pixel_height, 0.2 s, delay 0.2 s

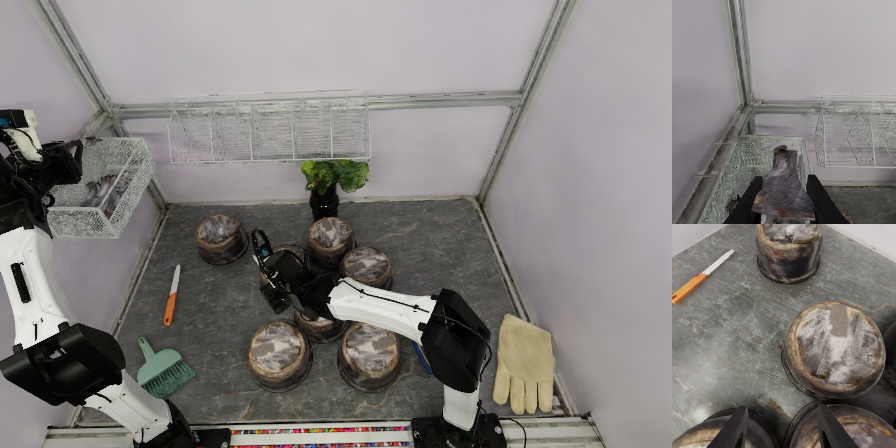R -166 728 433, -51 68 53, 73 1 68, 50. L -558 413 579, -1 10 99, 100 -2 2, 32. Camera 893, -2 76 65, 100 2 0

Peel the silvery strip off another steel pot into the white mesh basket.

R270283150501521492501 L079164416475499499468
